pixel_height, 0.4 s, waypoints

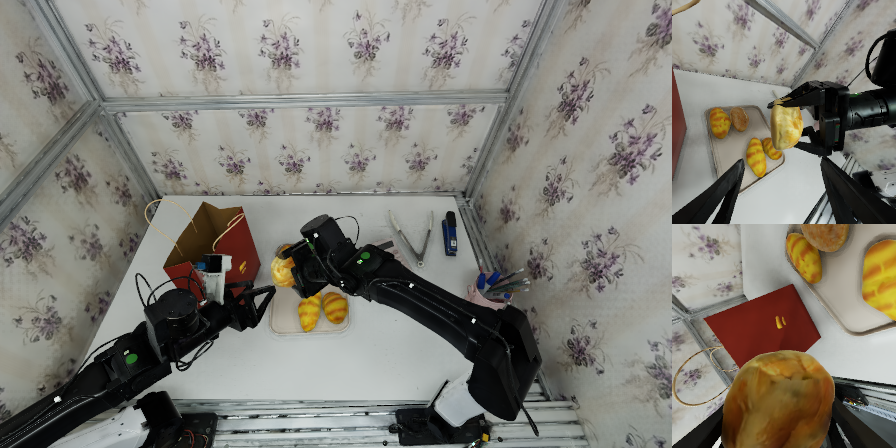R -111 624 408, -68 63 37, 36 73 -58, 68. L -162 599 346, 63 27 73, 74 -48 -46, 74. Camera 862, 0 75 66, 100 0 0

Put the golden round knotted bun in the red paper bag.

R288270238499500500488 L276281254500500499499
